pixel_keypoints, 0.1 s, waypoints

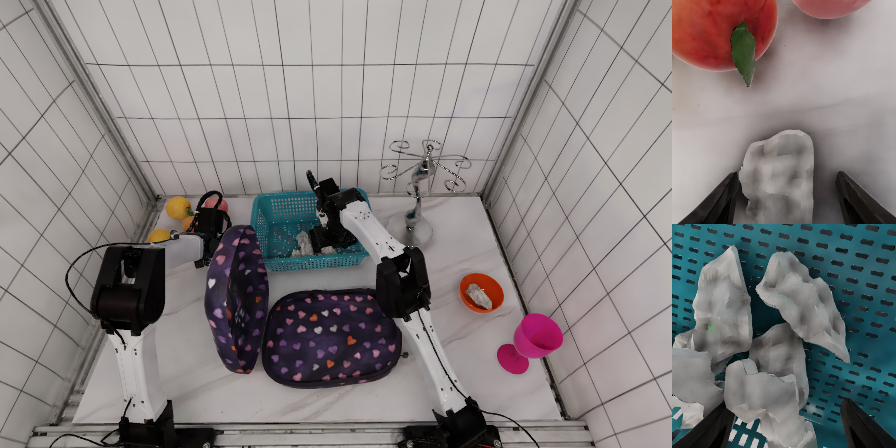R -22 68 1036, -20 50 84, 93 -19 33, 76. L -363 88 1070, -22 15 96, 92 -29 26, 68. Camera 887, 0 -64 -76

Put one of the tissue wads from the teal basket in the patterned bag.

R501509507476545503509534506 L376541502397541503364555500
